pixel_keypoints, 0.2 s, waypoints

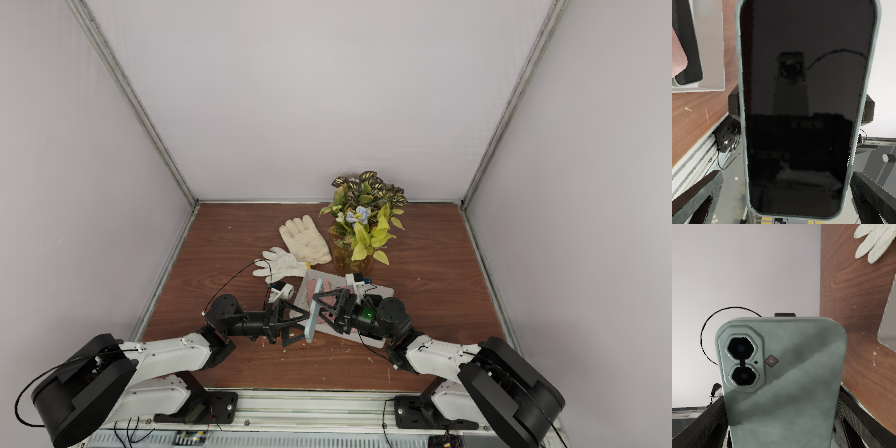R -41 206 725, -94 -22 25, 4 66 75, 74. L -76 245 699, 100 1 -1, 0 -67 -74, 94. Camera 880, -2 -65 -76

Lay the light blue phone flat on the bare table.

R530641501483613523485627480 L425644499471628499475655501
